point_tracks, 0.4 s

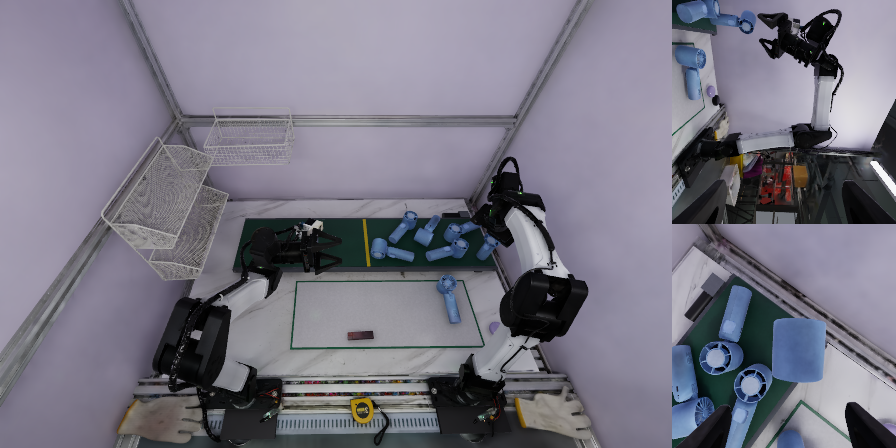R 491 21 860, 36 29 88, 63 63 -47, 79. L 2 72 723, 100 -3 -2, -3 -69 -72, 74. Camera 894, 1 -63 -78
0: (499.3, 218.8, 0.754)
1: (479.4, 220.9, 0.883)
2: (507.8, 241.2, 0.837)
10: (291.2, 252.7, 0.725)
11: (336.3, 239.9, 0.689)
12: (337.3, 262.0, 0.757)

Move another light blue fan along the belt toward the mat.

0: (500.8, 216.7, 0.763)
1: (483.4, 220.0, 0.892)
2: (510.8, 241.1, 0.840)
10: (291.3, 252.7, 0.725)
11: (336.3, 239.9, 0.689)
12: (337.4, 262.1, 0.757)
